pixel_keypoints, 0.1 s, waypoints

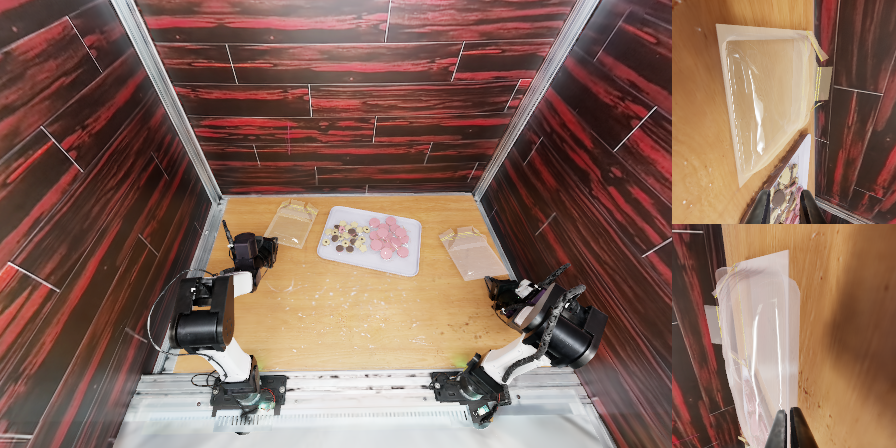R 513 187 924, -12 -42 90, 6 90 43, 1. L -215 63 966, 23 -37 90, 11 -91 -41, 15. Camera 885, 0 -62 -78

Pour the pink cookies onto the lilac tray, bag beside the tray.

R671624512647584510646594514 L423552501439518498439535503
